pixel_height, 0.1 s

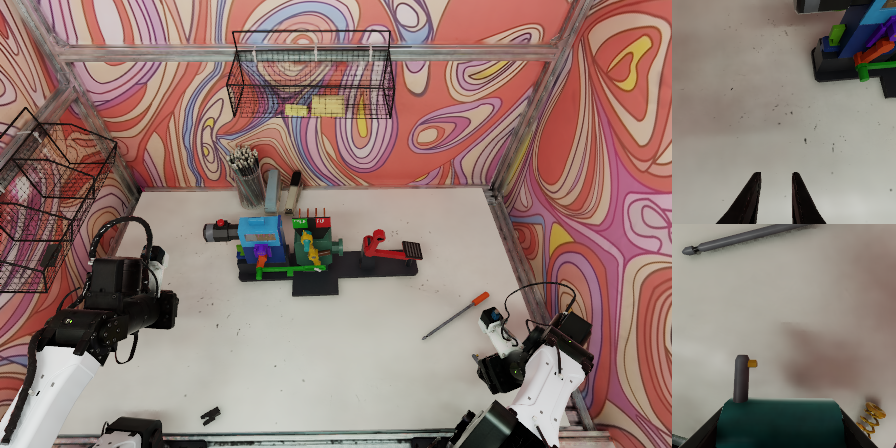R 335 815 285, -10 95 31, 94 -1 34, 67. L -344 700 379, 4 79 61, 100 1 -7, 22. Camera 880, 0 77 64, 100 0 0

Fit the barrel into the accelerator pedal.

R497368067499501501487 L168302181500500500501
